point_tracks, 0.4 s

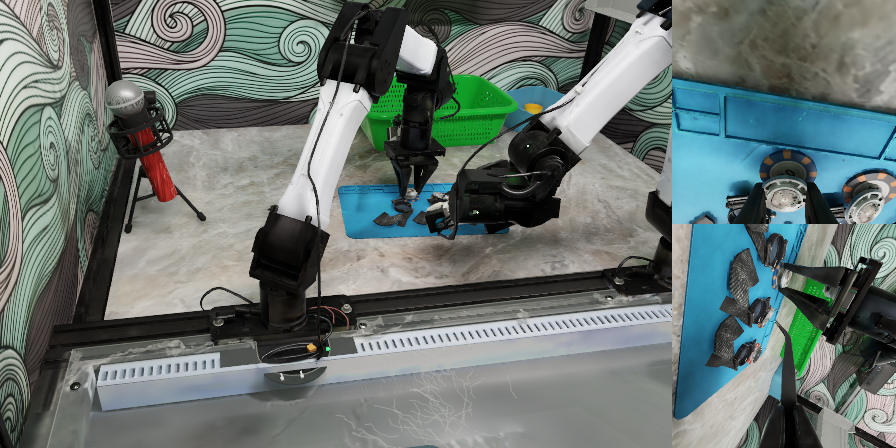R 233 -56 1009, -16 -17 97, -34 -91 -22, 8. L 143 -69 1164, -3 87 49, 97 -10 24, 27. Camera 557, 2 -86 -51
0: (507.4, 200.1, 0.893)
1: (478.2, 198.4, 1.012)
2: (473.3, 182.5, 1.006)
10: (416.3, 129.1, 1.105)
11: (421.6, 187.0, 1.170)
12: (398.7, 189.2, 1.158)

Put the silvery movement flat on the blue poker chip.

0: (507.2, 200.0, 0.893)
1: (477.3, 195.9, 1.011)
2: (473.9, 184.8, 1.007)
10: (416.1, 132.8, 1.109)
11: (425.0, 189.8, 1.176)
12: (395.6, 192.7, 1.162)
